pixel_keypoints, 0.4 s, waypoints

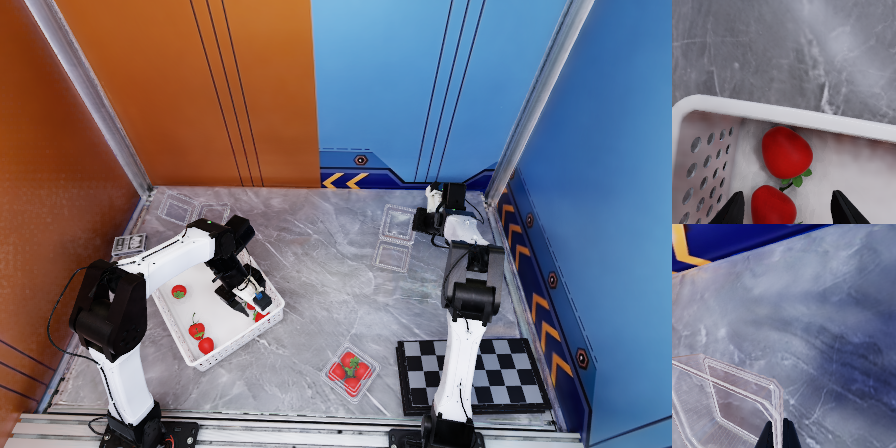R 242 -5 1122, -30 -1 95, 93 22 30, 5. L -205 200 930, 32 75 58, -65 61 -44, 52. Camera 920, -1 -64 -77

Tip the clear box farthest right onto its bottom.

R595503445570506452575509449 L395571500406638498430603502
